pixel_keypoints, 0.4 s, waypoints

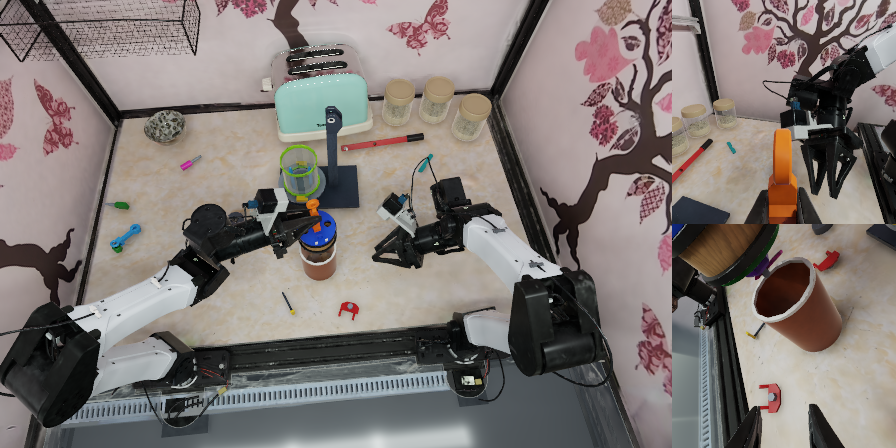R 96 61 847, -85 29 44, 27 -48 84, 32. L -44 -16 741, 94 -31 15, 35 84 -42, 14. Camera 915, -1 -45 -89

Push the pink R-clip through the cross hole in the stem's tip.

R597520500542553497546532503 L416526524478500531474487522
